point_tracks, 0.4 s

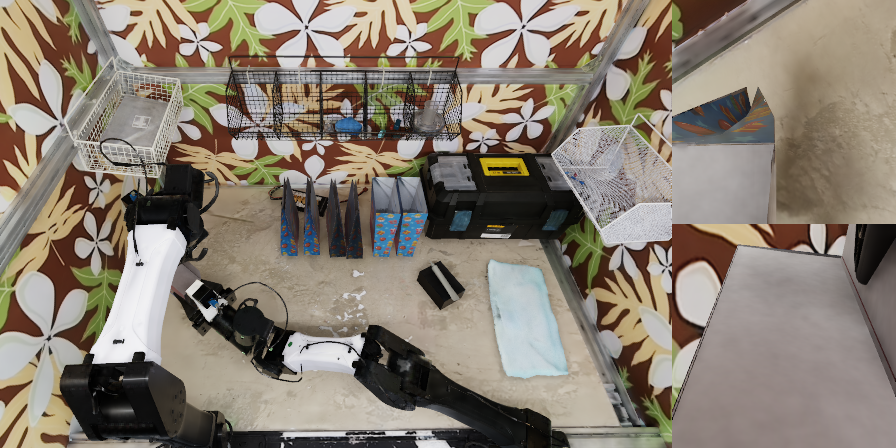R -314 136 792, -80 -56 18, 58 -68 45, 44. L -332 51 752, -48 26 83, 56 -64 53, 2. Camera 878, 0 -62 -78
0: (230.1, 323.5, 0.770)
1: (175.6, 300.3, 0.778)
2: (198.6, 277.3, 0.807)
10: (178.7, 235.1, 0.652)
11: (174.9, 245.8, 0.758)
12: (166.2, 253.2, 0.747)

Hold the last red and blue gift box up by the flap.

0: (230.0, 323.1, 0.769)
1: (175.9, 299.4, 0.777)
2: (198.0, 277.3, 0.805)
10: (178.6, 235.1, 0.652)
11: (182.8, 239.1, 0.769)
12: (157.7, 260.3, 0.736)
